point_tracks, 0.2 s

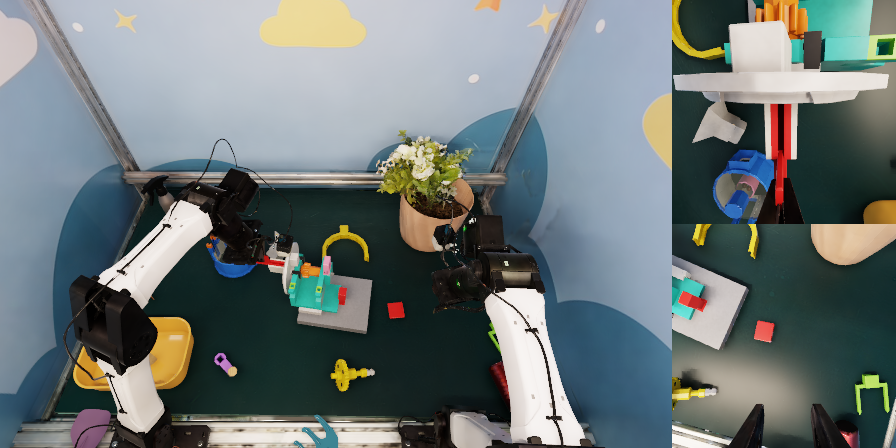R 229 133 754, -11 26 96, 97 -20 16, 36. L -181 80 852, 28 51 81, -16 86 -49, 3. Camera 898, 0 -63 -77
0: (471.5, 281.2, 0.639)
1: (432.5, 290.3, 0.749)
2: (456.9, 284.2, 0.758)
10: (234.3, 232.4, 0.754)
11: (258.6, 261.9, 0.846)
12: (261.1, 253.0, 0.858)

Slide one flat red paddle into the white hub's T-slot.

0: (471.5, 281.1, 0.639)
1: (432.8, 290.3, 0.749)
2: (456.7, 284.3, 0.758)
10: (236.9, 233.3, 0.753)
11: (261.3, 261.9, 0.845)
12: (263.4, 254.3, 0.855)
